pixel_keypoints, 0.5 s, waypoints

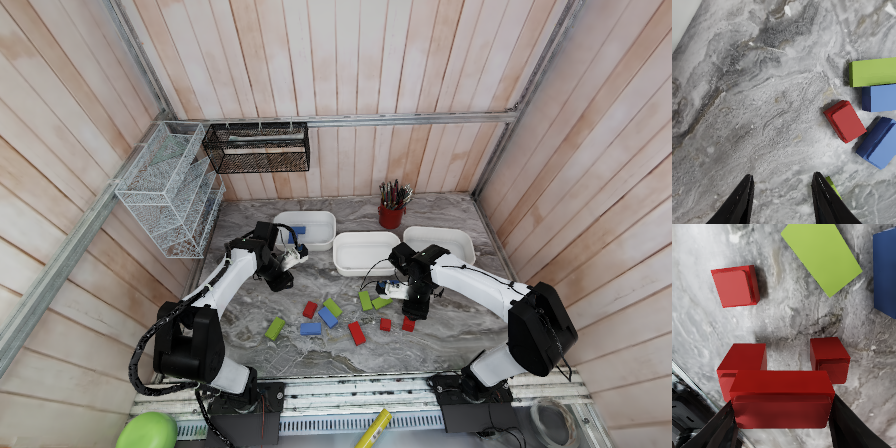R 230 251 833, 6 67 74, 31 -72 63, 63. L -155 176 871, 28 47 84, 58 62 -53, 42. Camera 897, -2 -63 -78

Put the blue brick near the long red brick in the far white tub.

R583597516575635532577616500 L431602450457637438453604454
